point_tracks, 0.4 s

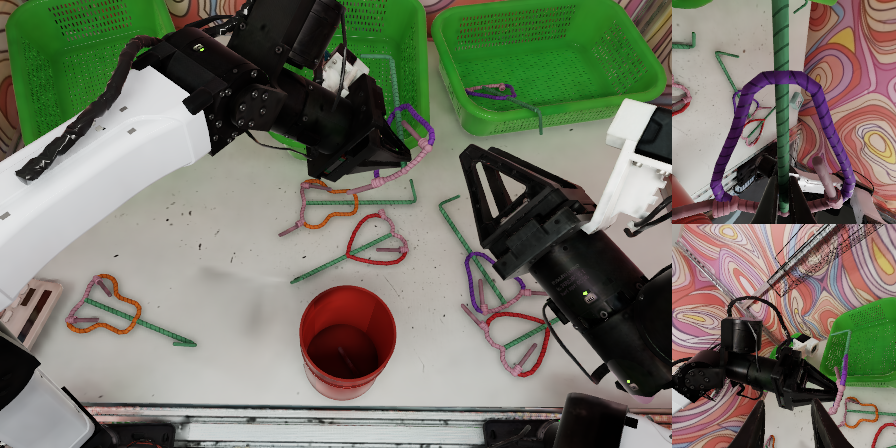R 123 -49 387, -50 -77 40, 65 -4 76, 33. L 68 -77 528, 78 24 57, 62 -43 -66, 6. Camera 690, 3 -45 -89
0: (592.6, 283.6, 0.339)
1: (472.4, 161.2, 0.367)
2: (499.3, 165.1, 0.407)
10: (309.3, 114.4, 0.460)
11: (405.7, 148.3, 0.520)
12: (389.1, 160.8, 0.537)

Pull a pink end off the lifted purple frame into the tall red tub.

0: (557.6, 295.1, 0.367)
1: (445.3, 185.6, 0.404)
2: (476.3, 188.0, 0.442)
10: (317.9, 71.1, 0.422)
11: (436.0, 105.3, 0.459)
12: (422.2, 123.1, 0.475)
